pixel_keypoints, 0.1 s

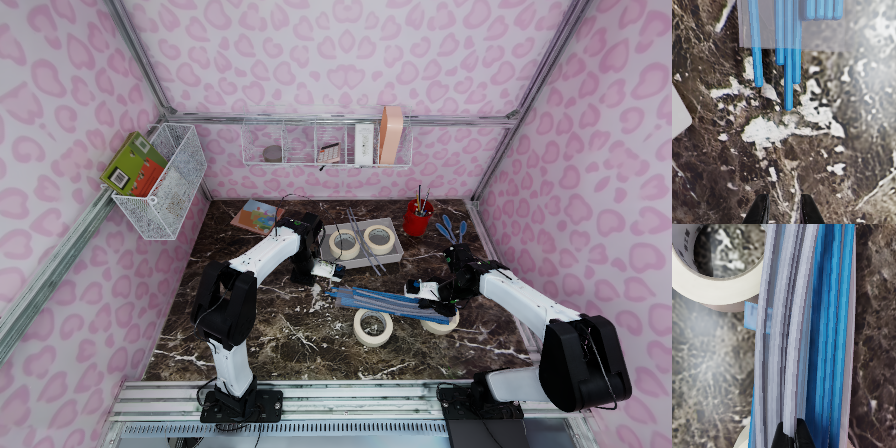R 255 239 825, -46 52 72, 10 -77 63, 2. L -76 176 859, 14 65 74, -18 75 -63, 18. Camera 871, 0 -64 -77

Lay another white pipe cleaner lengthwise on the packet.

R616601501585626500584620493 L467553500474596497477575503
